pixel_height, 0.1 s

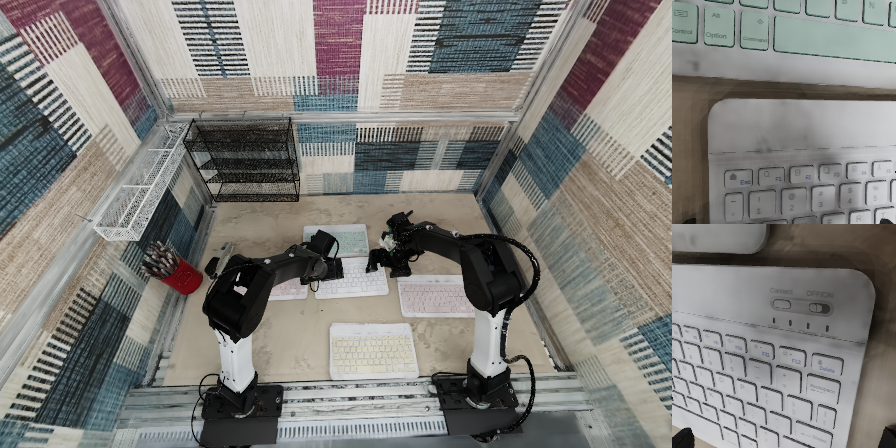R 149 852 479, -41 91 -2, 91 41 4, 93. L -41 860 475, 18 93 33, 98 -21 7, 93. Camera 884, 0 78 63, 100 0 0

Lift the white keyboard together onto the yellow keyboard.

R374275017498497501500 L329280005491501499501
